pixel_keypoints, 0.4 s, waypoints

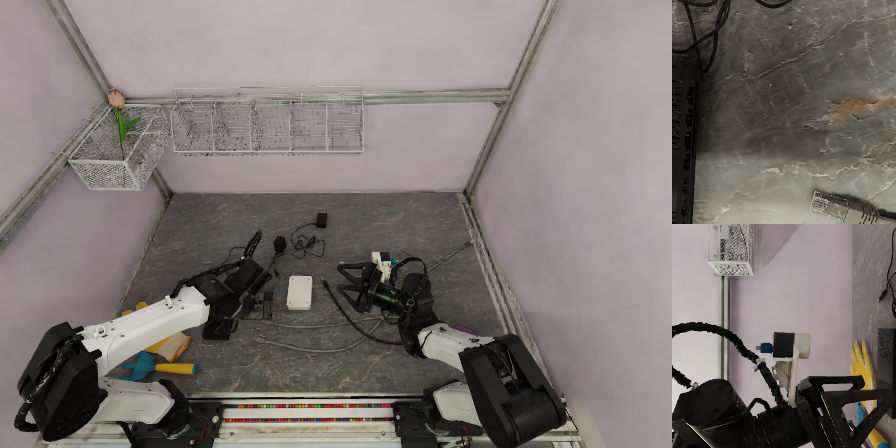R 16 135 773, -91 -32 28, 1 65 76, 91. L -229 218 844, -3 27 96, 100 0 3, 91. Camera 878, -1 -64 -77

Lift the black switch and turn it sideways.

R553611500507563497506600504 L346666443391662448346659455
